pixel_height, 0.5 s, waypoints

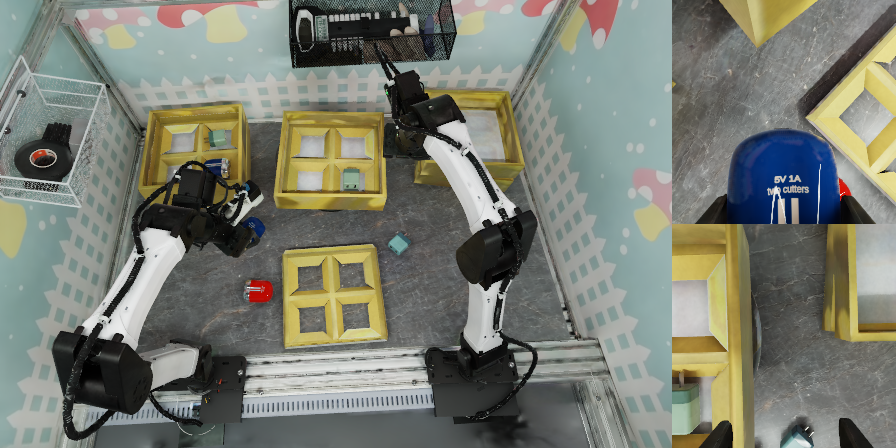R 150 744 572, 1 90 43, 100 2 -7, 52. L -204 808 389, 36 88 32, 75 -7 -66, 55. Camera 979, 0 89 45, 100 0 0

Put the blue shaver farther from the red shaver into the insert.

R422152184501498497499 L259199243503467504489
